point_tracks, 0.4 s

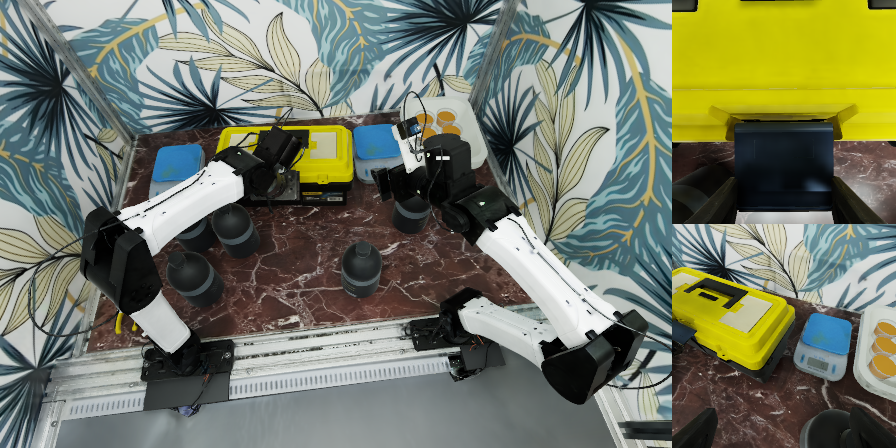R 123 -122 741, -39 -43 82, 89 -40 22, 90. L -136 -85 855, 2 0 100, 100 -1 -2, 60. Camera 852, -2 -51 -86
0: (429.5, 184.8, 0.643)
1: (372.1, 175.4, 0.729)
2: (416.7, 156.1, 0.752)
10: (269.4, 183.3, 0.735)
11: (296.2, 188.6, 0.854)
12: (263.3, 189.0, 0.855)

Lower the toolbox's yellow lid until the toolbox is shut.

0: (429.5, 184.8, 0.643)
1: (372.0, 175.4, 0.729)
2: (416.7, 156.1, 0.753)
10: (268.6, 187.9, 0.737)
11: (294.4, 195.7, 0.856)
12: (263.6, 196.0, 0.857)
